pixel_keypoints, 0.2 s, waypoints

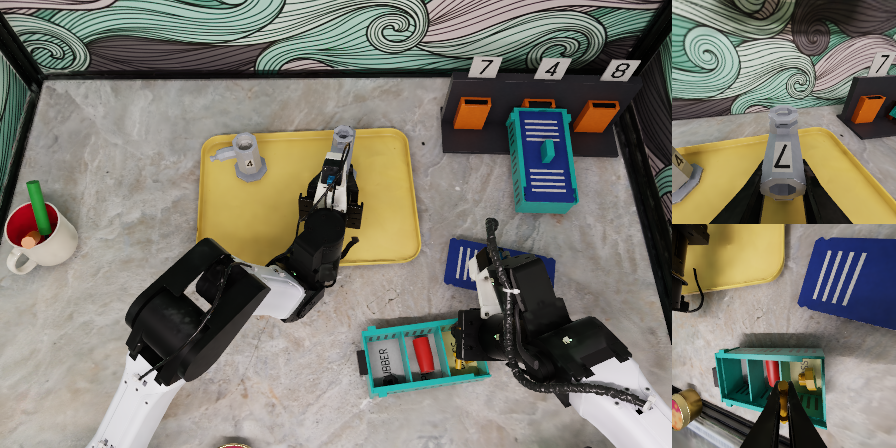R 179 154 828, -34 10 94, 94 8 33, 7. L 4 -89 953, 16 -85 51, 99 15 -6, 36. Camera 901, 0 -43 -90

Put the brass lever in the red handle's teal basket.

R672674512615664512628664509 L490512500528427499478414501
